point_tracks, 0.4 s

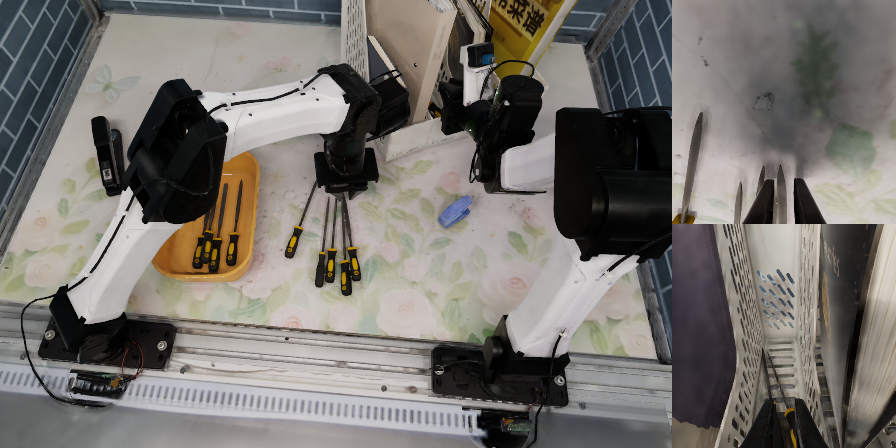R 206 -250 784, -32 -71 63, 94 -29 15, 16. L 17 -56 792, 0 48 88, 99 -10 5, 16. Camera 710, 0 -43 -90
0: (484.1, 124.2, 0.709)
1: (440.0, 89.3, 0.781)
2: (457.8, 84.5, 0.787)
10: (346.5, 152.9, 0.687)
11: (355.0, 192.8, 0.793)
12: (335.4, 194.7, 0.791)

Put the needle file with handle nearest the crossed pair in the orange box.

0: (484.1, 124.2, 0.709)
1: (439.6, 89.4, 0.781)
2: (458.1, 84.4, 0.787)
10: (347.3, 156.4, 0.695)
11: (355.6, 195.4, 0.801)
12: (336.0, 197.3, 0.799)
